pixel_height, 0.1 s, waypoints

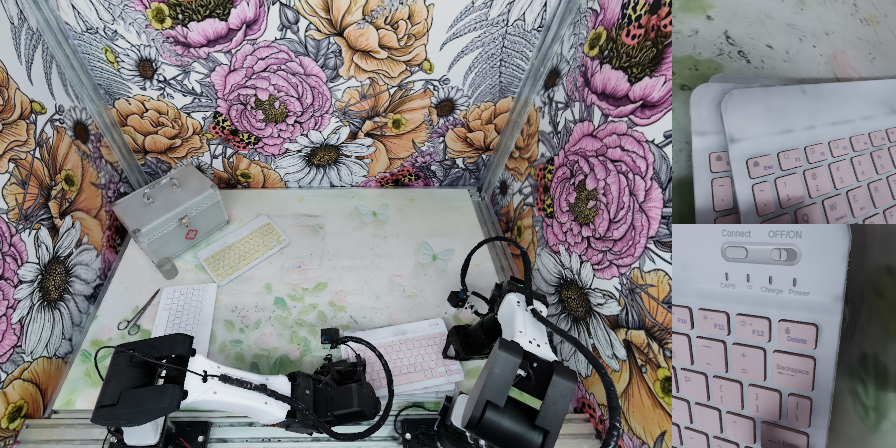R 265 812 306, -34 94 3, 92 33 19, 40. L 36 809 280, 37 61 69, 90 -42 -11, 41. Camera 877, 0 76 65, 100 0 0

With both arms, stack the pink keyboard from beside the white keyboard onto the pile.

R456363064488501499500 L349359067507494501498
